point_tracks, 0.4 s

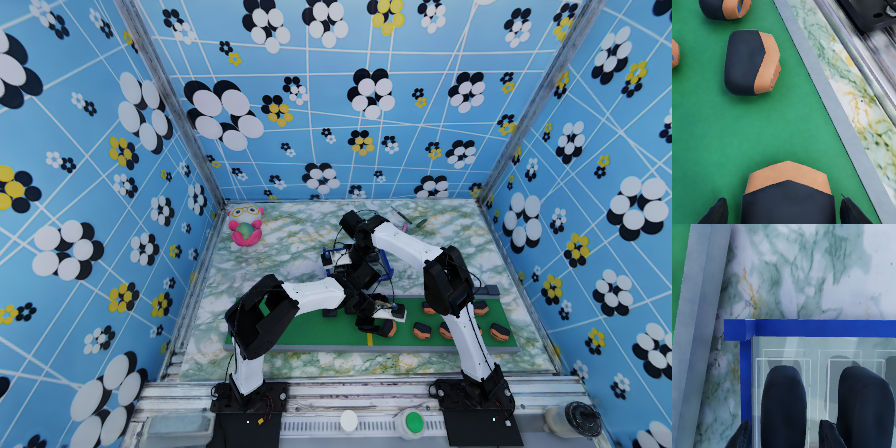R 38 162 935, -31 65 69, -20 -76 62, 39. L 150 302 825, 66 64 39, -36 73 -59, 65. Camera 893, -1 -63 -77
0: (360.3, 251.0, 0.852)
1: (349.1, 279.1, 0.917)
2: (345.2, 264.3, 0.953)
10: (360.9, 303.1, 0.779)
11: (382.3, 337.7, 0.800)
12: (389.3, 311.2, 0.851)

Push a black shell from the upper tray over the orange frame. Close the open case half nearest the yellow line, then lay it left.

0: (361.0, 252.6, 0.855)
1: (349.7, 280.4, 0.920)
2: (346.0, 265.9, 0.956)
10: (360.9, 304.0, 0.786)
11: (381.7, 339.2, 0.806)
12: (388.9, 312.7, 0.857)
